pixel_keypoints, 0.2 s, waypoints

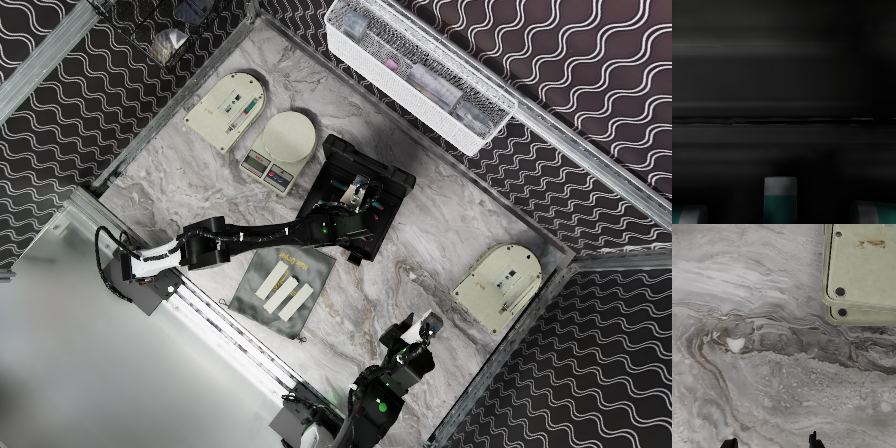R 185 229 922, 45 -45 77, 77 63 -8, 30. L 54 -73 1093, 33 -53 78, 89 46 -6, 13. Camera 1096, 0 -13 -99

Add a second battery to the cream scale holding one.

R563702500572638500587656500 L503501464524466462515461463
